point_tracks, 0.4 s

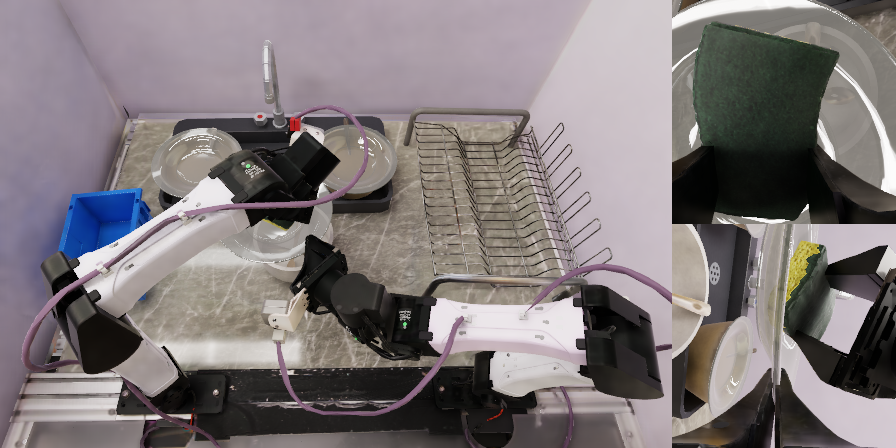R -50 36 696, -69 -50 52, -13 -62 -77, 4. L -99 -44 734, -10 -23 97, 95 26 16, 53. Camera 860, 2 -51 -86
0: (357.1, 284.2, 0.633)
1: (308.9, 248.5, 0.705)
2: (306.3, 240.3, 0.687)
10: (279.8, 213.3, 0.618)
11: (301.5, 205.3, 0.740)
12: (263.1, 194.8, 0.728)

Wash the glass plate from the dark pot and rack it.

0: (356.1, 284.3, 0.632)
1: (306.2, 249.4, 0.702)
2: (304.0, 242.7, 0.686)
10: (282.0, 203.0, 0.589)
11: (298.9, 196.5, 0.709)
12: (271.3, 189.0, 0.703)
